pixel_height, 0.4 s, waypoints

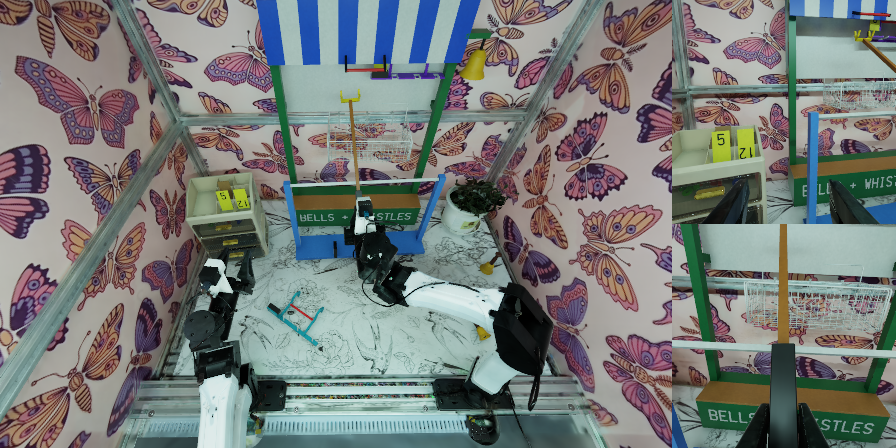R 62 563 504, -7 -4 100, 100 -5 7, 17. L -246 574 371, 13 -28 95, 99 1 -13, 50. Camera 903, -1 78 63, 100 1 0

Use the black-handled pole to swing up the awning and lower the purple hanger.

R366204357503506505483 L237254329500500500499
